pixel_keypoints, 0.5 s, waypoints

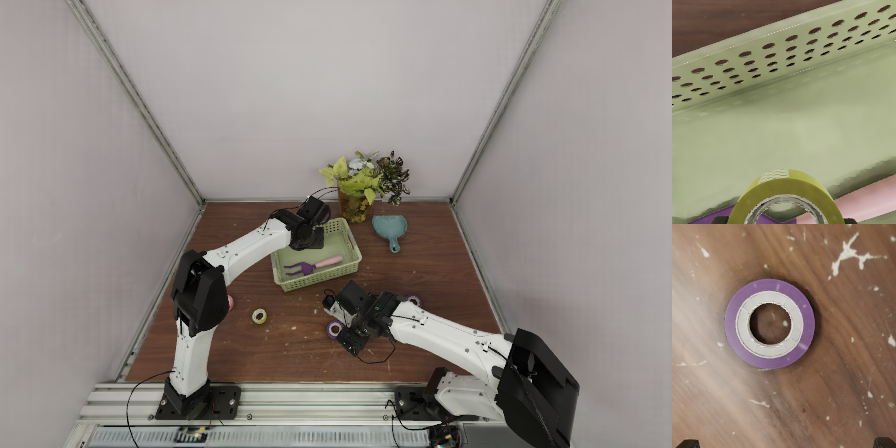R 46 307 697, -22 52 83, 56 -62 54, 75. L -87 59 839, 3 20 98, 100 0 -3, 48. Camera 794, -2 -65 -76

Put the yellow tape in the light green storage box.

R521647492497678494517632498 L470513512482520511466521509
